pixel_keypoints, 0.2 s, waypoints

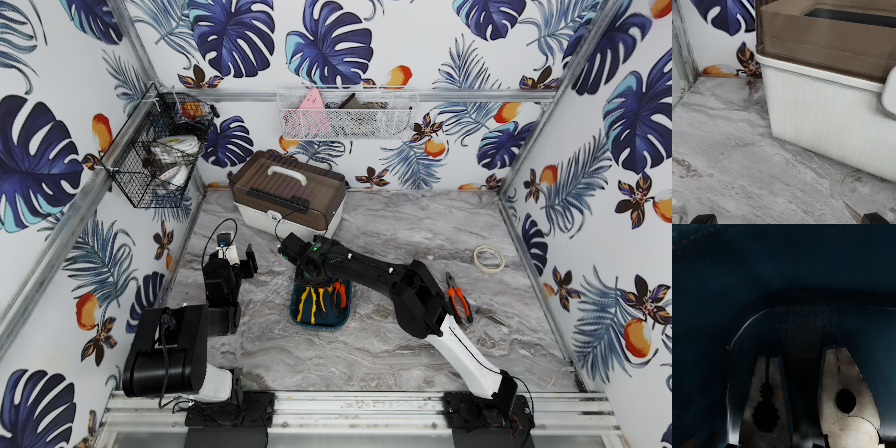R -69 167 958, -9 35 93, 99 14 5, 32. L -280 70 904, -9 -61 79, 100 -7 6, 63. Camera 882, 1 -63 -78

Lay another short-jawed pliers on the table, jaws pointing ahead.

R478568503469580501483583502 L395584500419535500385538500
